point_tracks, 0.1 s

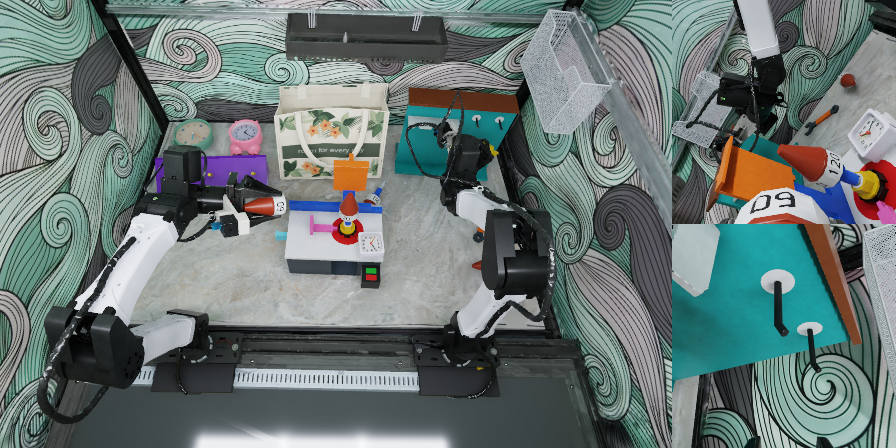R 373 -201 954, 58 -57 59, 43 -41 -81, 27. L -124 -40 739, 99 6 13, -11 87 47, 45. Camera 931, 1 -51 -86
0: (463.2, 168.4, 0.883)
1: (474.0, 151.3, 0.973)
2: (487.4, 140.9, 0.935)
10: (211.7, 200.2, 0.723)
11: (273.2, 218.4, 0.755)
12: (274.3, 189.4, 0.724)

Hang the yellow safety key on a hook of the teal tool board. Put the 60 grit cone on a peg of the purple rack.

0: (463.1, 168.5, 0.883)
1: (477.7, 148.5, 0.962)
2: (483.4, 144.0, 0.946)
10: (210.9, 200.1, 0.725)
11: (272.8, 207.7, 0.747)
12: (273.1, 198.7, 0.738)
